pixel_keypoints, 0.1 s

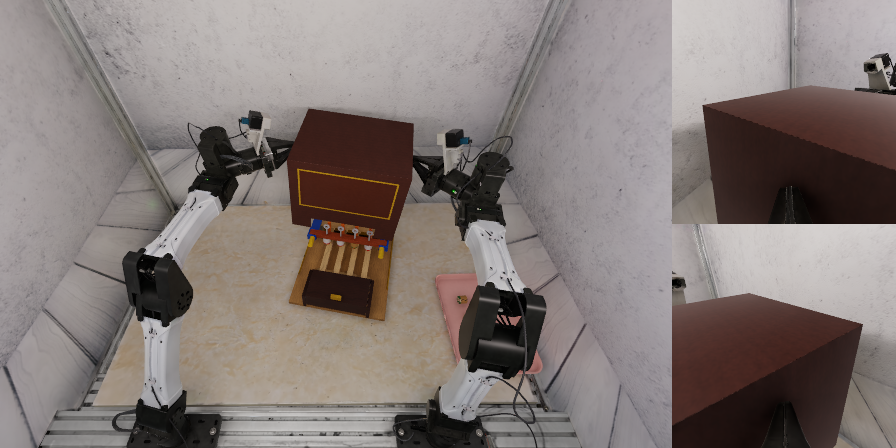R 192 -154 769, -71 -54 45, 70 -48 53, 0. L -106 -195 794, 92 -33 19, 37 68 -62, 0. Camera 881, -1 -67 -74

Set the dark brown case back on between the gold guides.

R615455491570423498575419497 L415422540460405534459400535
